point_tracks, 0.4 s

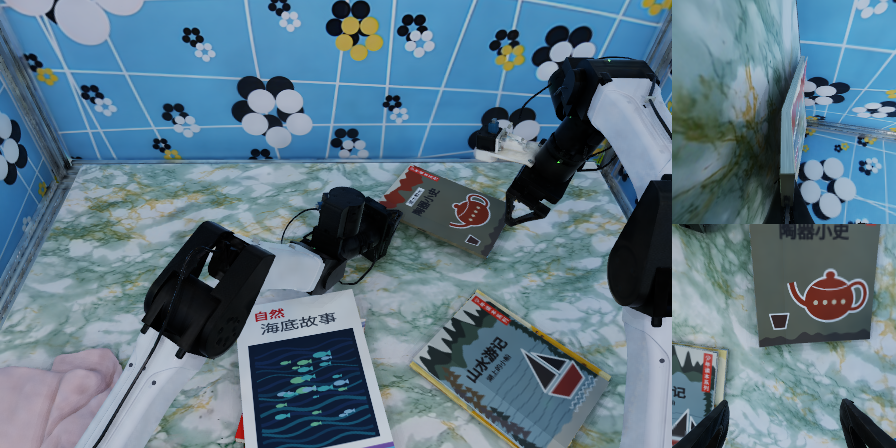R 294 -33 818, -20 55 81, 55 -62 56, 79. L 110 -15 956, 65 -32 69, 18 -82 -55, 4. Camera 716, 0 -68 -73
0: (564.0, 152.6, 0.721)
1: (510.2, 222.2, 0.790)
2: (532.1, 185.2, 0.846)
10: (355.2, 237.7, 0.873)
11: (397.2, 210.3, 0.949)
12: (394.0, 221.3, 0.962)

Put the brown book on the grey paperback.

0: (568.3, 147.2, 0.706)
1: (512.5, 217.4, 0.777)
2: (534.8, 179.5, 0.831)
10: (356.6, 235.0, 0.863)
11: (399.5, 208.2, 0.939)
12: (396.8, 217.1, 0.950)
